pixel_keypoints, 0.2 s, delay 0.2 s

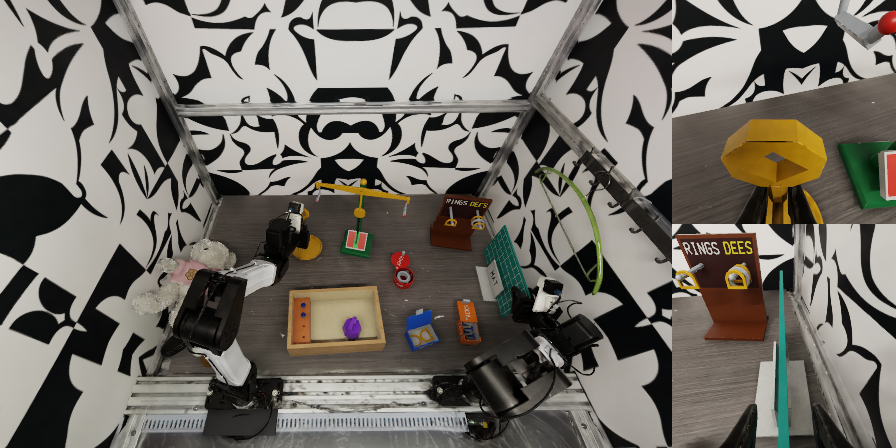R 539 194 820, 10 -57 82, 99 9 -6, 35. L -111 -2 948, 29 -50 82, 95 24 -19, 12. Camera 903, 0 -62 -78

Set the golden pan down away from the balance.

R709653483676597486698601486 L447529449471502451465498450
